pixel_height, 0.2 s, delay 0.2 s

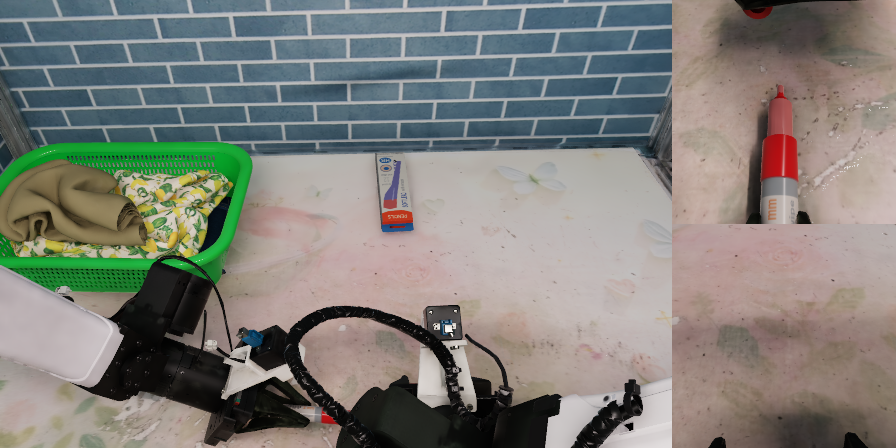R 83 511 304, 2 53 85, 100 -3 0, 53. L -62 554 300, 86 50 -7, -8 -1 -100, 16. Camera 571, -2 67 74, 100 4 0

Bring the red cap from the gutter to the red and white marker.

R435410043503509505488 L298412017500500500484
